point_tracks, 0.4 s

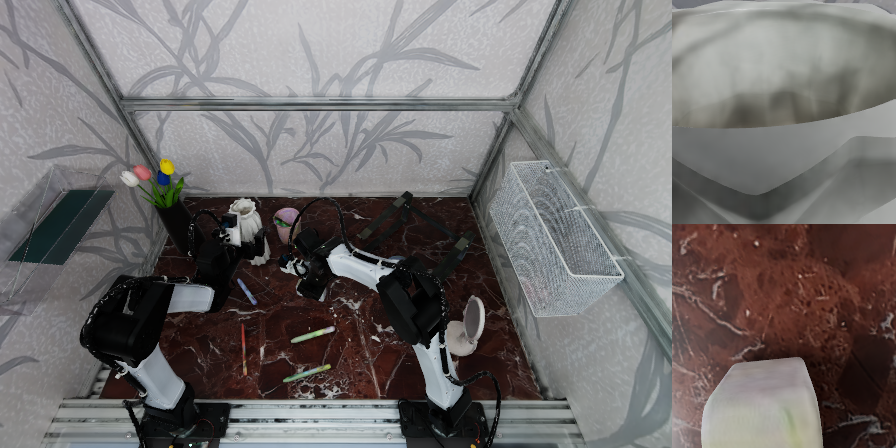R -75 187 934, -28 50 82, 39 -72 58, 55. L -260 11 927, 20 -67 71, 98 15 -13, 93. Camera 885, 0 -64 -77
0: (320.5, 271.8, 0.836)
1: (305.1, 298.2, 0.912)
2: (316.1, 277.0, 0.955)
10: (229.5, 258.6, 0.841)
11: (265.8, 230.8, 0.920)
12: (229.3, 224.9, 0.934)

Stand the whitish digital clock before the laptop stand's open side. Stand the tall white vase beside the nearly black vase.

0: (321.3, 272.9, 0.839)
1: (306.9, 296.7, 0.920)
2: (315.8, 279.9, 0.955)
10: (229.8, 256.8, 0.841)
11: (263.9, 228.1, 0.918)
12: (231.2, 222.8, 0.931)
